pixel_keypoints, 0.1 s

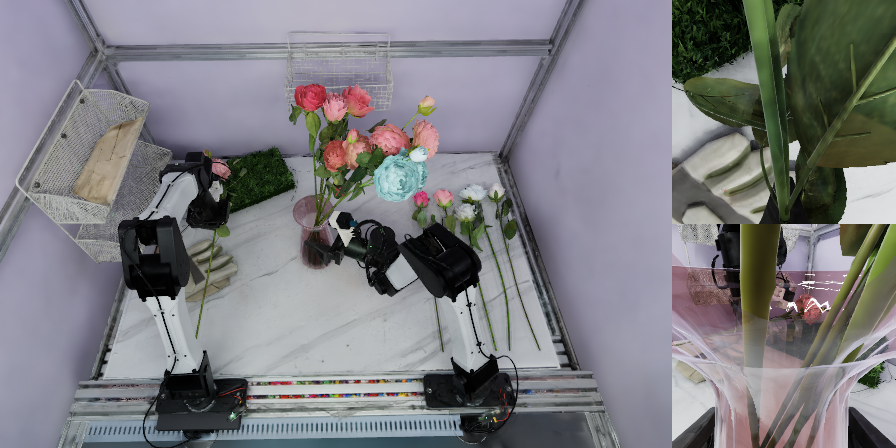R -49 19 1032, -91 -36 20, 41 -75 52, 78. L -321 7 1095, 5 46 88, 100 -4 -4, 1. Camera 994, -1 -56 -83

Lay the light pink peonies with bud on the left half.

R524537500473531502488492498 L371478517387513513382513513
